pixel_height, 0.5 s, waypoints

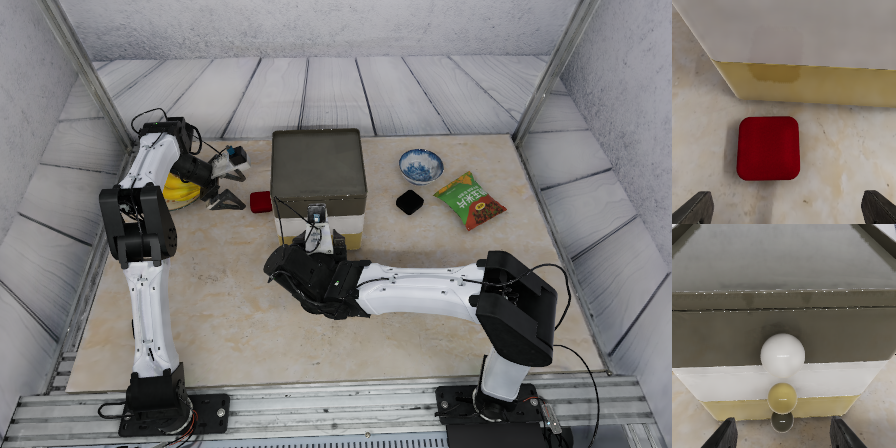R -22 694 452, -1 39 92, 100 -3 3, 53. L -225 784 639, 70 71 8, 13 -1 -99, 84. Camera 867, 1 82 57, 100 -2 0

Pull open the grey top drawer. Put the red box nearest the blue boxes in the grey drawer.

R324229200482497500499 L245190069501501499499
